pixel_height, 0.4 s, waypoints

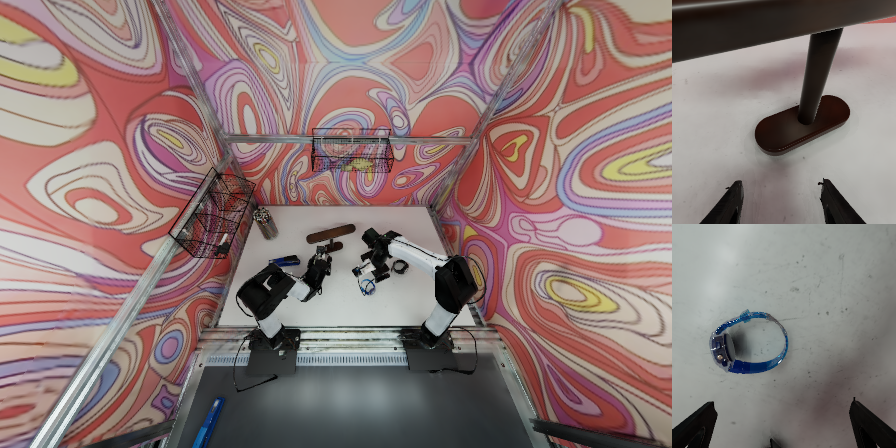R 164 809 361, -13 99 -7, -45 0 89, 93. L -62 840 451, 13 43 89, 99 -2 -13, 51. Camera 896, 0 78 62, 100 0 0

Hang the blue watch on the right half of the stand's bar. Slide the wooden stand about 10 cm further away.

R371277088488488496500 L327256066516509500501
